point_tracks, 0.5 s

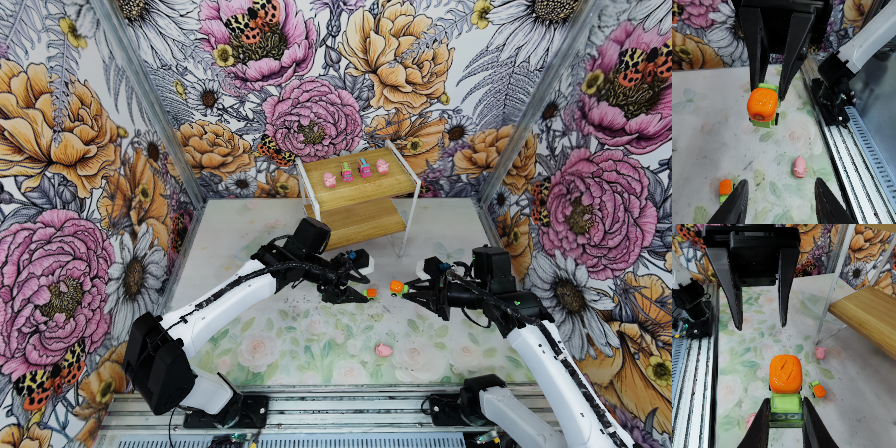R 170 155 696, -87 5 49, 30 -74 60, 24. L 65 153 697, 86 41 29, -14 74 -65, 44. Camera 893, 1 -64 -77
0: (465.1, 294.5, 0.637)
1: (407.7, 299.6, 0.683)
2: (410.6, 282.8, 0.710)
10: (318.3, 270.6, 0.662)
11: (362.7, 302.3, 0.676)
12: (364.9, 277.9, 0.718)

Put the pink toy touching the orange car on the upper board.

0: (469.0, 279.0, 0.623)
1: (410.8, 276.0, 0.683)
2: (416.4, 263.0, 0.705)
10: (320.8, 288.8, 0.706)
11: (361.8, 321.8, 0.710)
12: (366.5, 295.6, 0.753)
